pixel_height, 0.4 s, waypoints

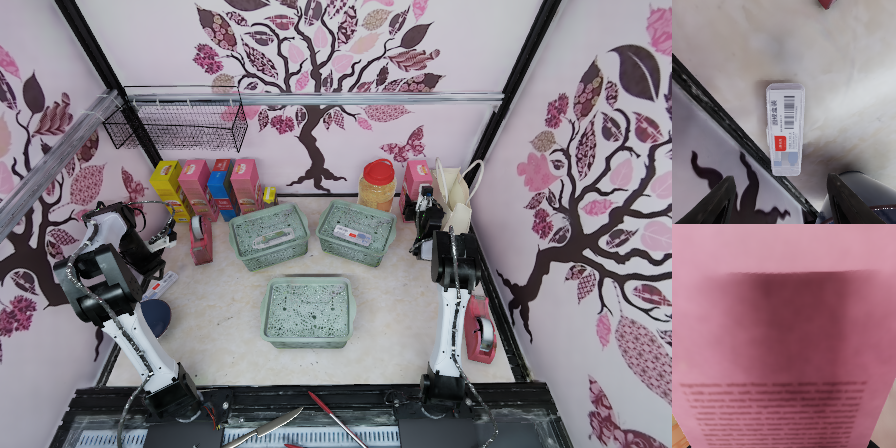R 289 769 764, -5 -1 100, 100 -1 5, 60. L -567 802 471, -5 100 -4, 86 2 -52, 66. Camera 891, 0 77 64, 100 0 0

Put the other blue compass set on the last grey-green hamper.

R416196121500500500460 L149276077497499499501
